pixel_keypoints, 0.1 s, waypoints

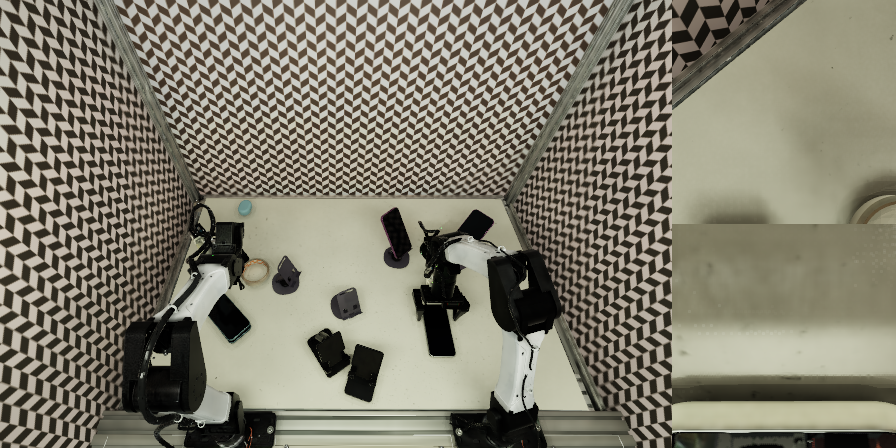R 282 259 932, 0 86 51, 100 0 -1, 93. L -328 107 898, -51 7 86, 71 -54 46, 93. Camera 905, 0 -63 -78

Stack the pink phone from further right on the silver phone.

R606587503578636503621637503 L389563502399541504361581502
